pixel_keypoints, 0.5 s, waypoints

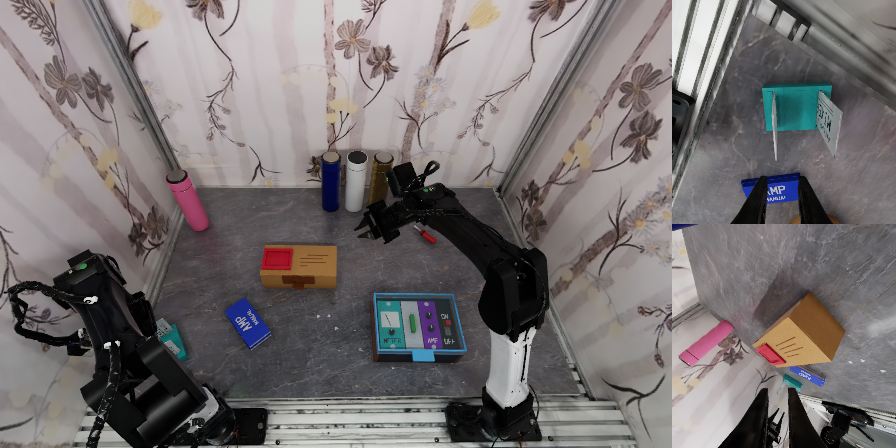R 65 20 879, -65 33 68, 44 90 -1, 16. L -412 241 734, -3 62 79, -51 -69 52, 24. Camera 882, 1 -62 -78

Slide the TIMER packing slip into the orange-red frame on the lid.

R559488500520500500528522500 L291635504315655505320684500
